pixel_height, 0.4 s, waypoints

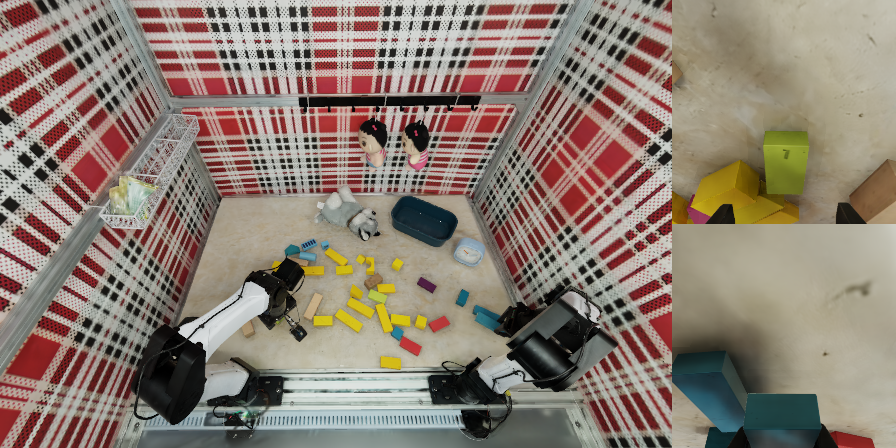R 489 838 278, -28 94 19, -57 -1 -82, 29. L -185 823 316, -15 98 15, -69 1 -73, 51. Camera 888, 0 78 63, 100 1 0

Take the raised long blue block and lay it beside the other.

R500327051500500500489 L277314065499500500499
